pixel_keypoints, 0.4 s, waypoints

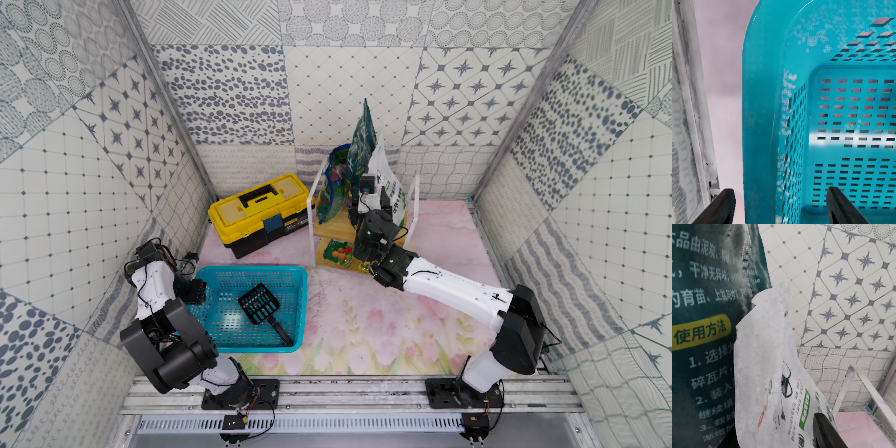R 99 -84 704, 18 -79 59, 97 4 -25, 37. L -428 225 816, -5 52 85, 100 2 5, 59. Camera 878, 2 -63 -77

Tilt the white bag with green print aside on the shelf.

R534506493535450487543451500 L333582455368604462337603461
